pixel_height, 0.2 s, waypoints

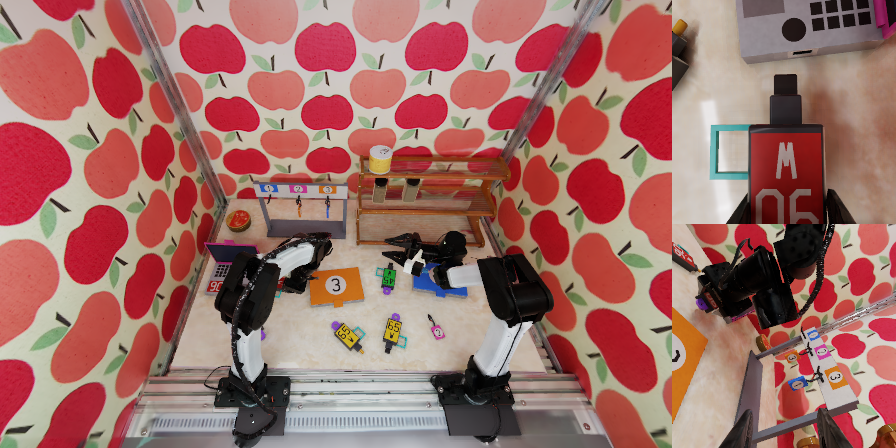R 157 690 482, -99 -4 13, 9 -90 42, 43. L -157 835 433, -45 89 7, 15 0 99, 44. Camera 889, 0 77 64, 100 0 0

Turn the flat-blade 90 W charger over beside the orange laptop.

R388248198501500501501 L291292060502518501456
